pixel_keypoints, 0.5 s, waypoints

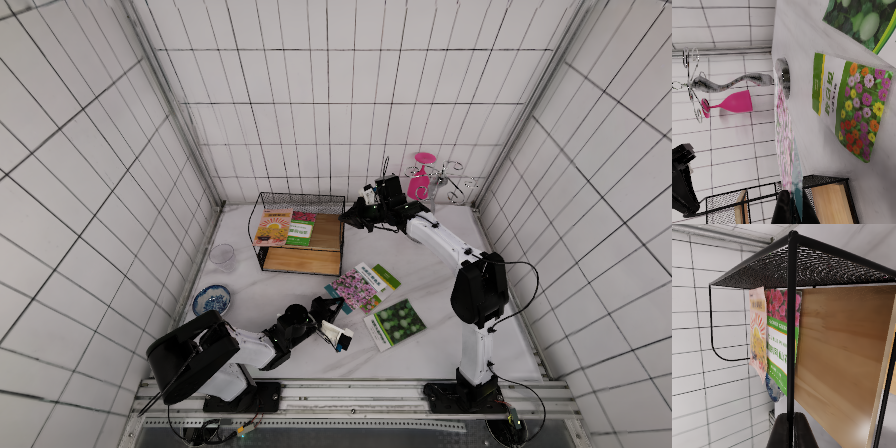R 21 -19 865, -82 9 57, 51 57 64, 5. L 12 233 818, 73 -34 59, -17 75 64, 3. Camera 889, 0 -65 -76

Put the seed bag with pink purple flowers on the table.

R541485500506489504508494497 L476657546504632550506629559
